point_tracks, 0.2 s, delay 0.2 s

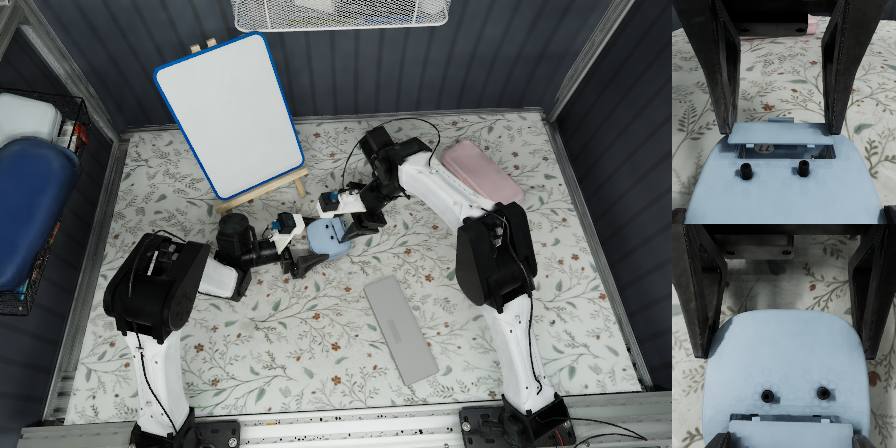R 15 3 870, -60 54 60, -33 -84 43, 54. L -44 34 879, 93 -21 29, 33 84 -44, 87. Camera 836, -2 -45 -89
0: (378.9, 193.5, 0.798)
1: (348.4, 240.1, 0.854)
2: (337.1, 211.5, 0.886)
10: (262.5, 252.0, 0.844)
11: (323.7, 260.6, 0.855)
12: (308.8, 219.1, 0.902)

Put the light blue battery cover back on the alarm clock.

0: (378.8, 194.6, 0.798)
1: (348.6, 240.5, 0.855)
2: (337.8, 213.5, 0.886)
10: (262.8, 253.9, 0.844)
11: (323.2, 261.1, 0.857)
12: (310.0, 223.5, 0.901)
